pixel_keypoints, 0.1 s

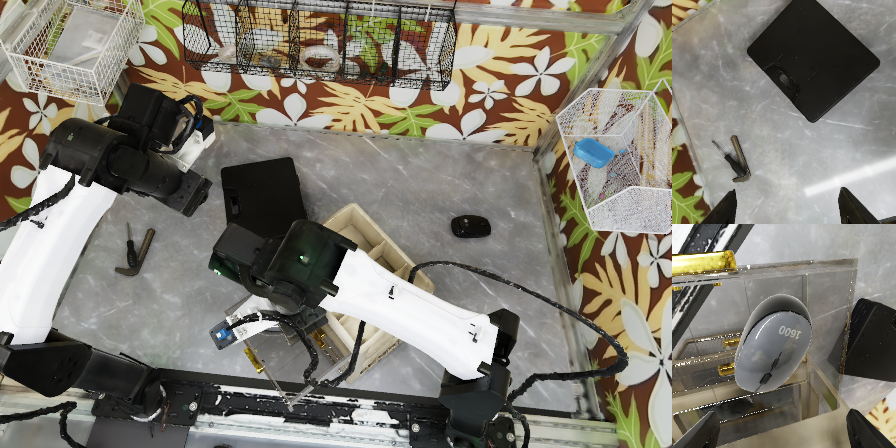R -79 124 657, -17 31 94, -54 -83 17, 77. L -256 -62 709, 3 8 100, 86 51 -6, 66. Camera 887, 3 -52 -86

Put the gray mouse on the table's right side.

R453600491463658493429576490 L319426500373466500330427500
